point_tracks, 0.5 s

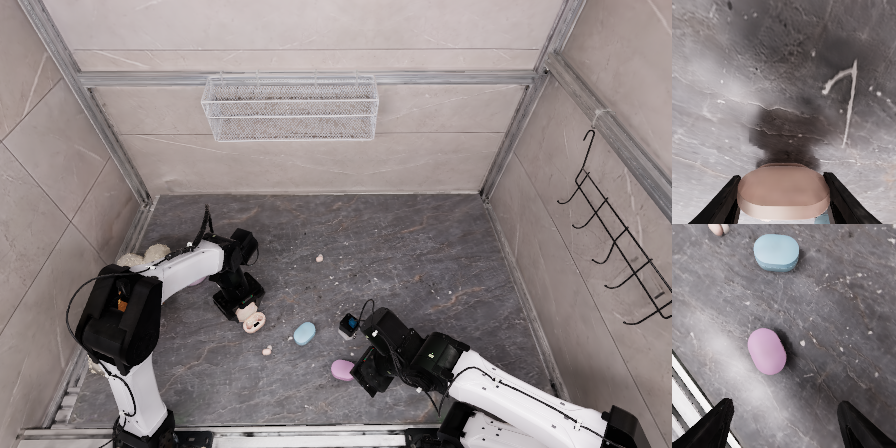R 65 294 776, -38 32 87, 62 -60 50, 76. L -230 222 923, 8 71 70, 71 -54 46, 59. Camera 891, 0 -64 -77
0: (395.5, 360.4, 0.672)
1: (353.0, 378.3, 0.752)
2: (378.8, 343.2, 0.799)
10: (232.9, 282.9, 0.839)
11: (258.7, 300.8, 0.941)
12: (233.2, 320.8, 0.905)

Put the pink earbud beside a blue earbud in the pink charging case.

0: (395.5, 360.4, 0.672)
1: (352.9, 378.4, 0.751)
2: (378.8, 343.1, 0.800)
10: (231.4, 279.8, 0.826)
11: (260.3, 296.1, 0.933)
12: (228.3, 320.7, 0.888)
